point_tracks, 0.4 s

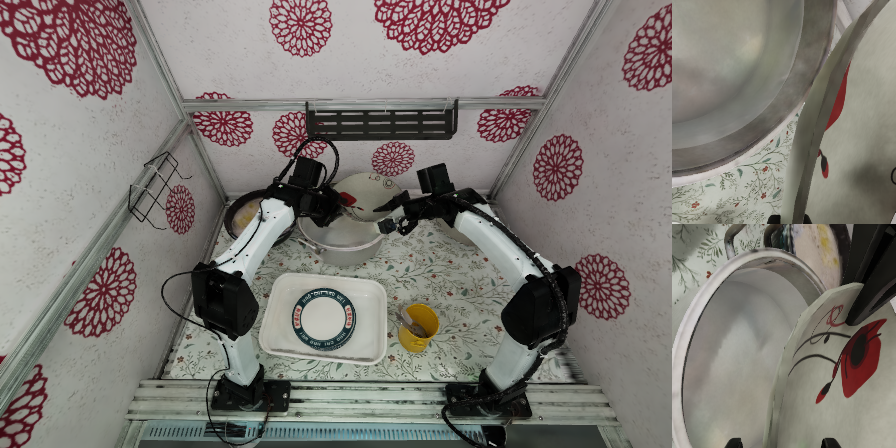R 126 -22 789, -72 14 67, -35 -92 -19, 34. L 17 -39 808, 60 11 79, 54 -79 -30, 5. Camera 857, -2 -64 -76
0: (419.8, 208.8, 0.708)
1: (383.5, 225.1, 0.794)
2: (377.4, 207.6, 0.784)
10: (314.2, 203.6, 0.713)
11: (344.1, 207.0, 0.804)
12: (339.4, 214.0, 0.811)

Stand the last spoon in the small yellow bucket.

0: (447.9, 218.5, 0.695)
1: (409.2, 235.9, 0.781)
2: (404.7, 217.1, 0.782)
10: (313.6, 198.2, 0.695)
11: (345.5, 199.4, 0.783)
12: (341.9, 205.0, 0.791)
